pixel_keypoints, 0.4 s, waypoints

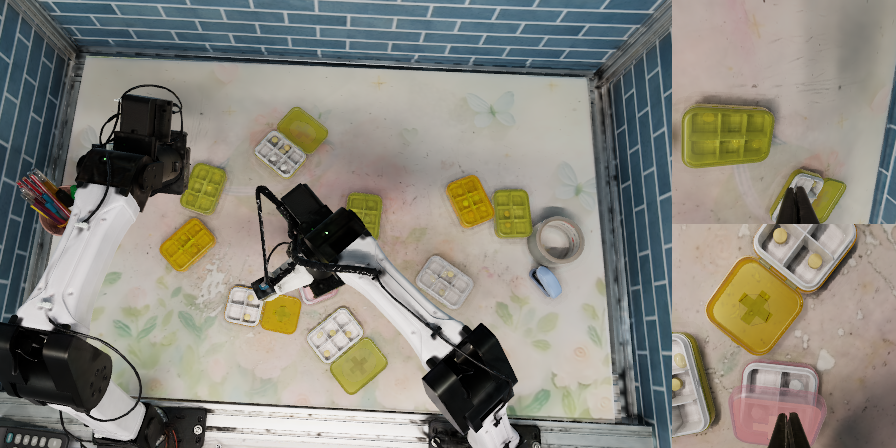R -54 97 870, -29 38 88, -47 -86 22, 1. L -280 -119 855, -5 -22 97, 12 -97 -22, 1. Camera 948, 0 -23 -97

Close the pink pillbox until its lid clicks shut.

R497545518482586515476568517 L323411500344390499344411500
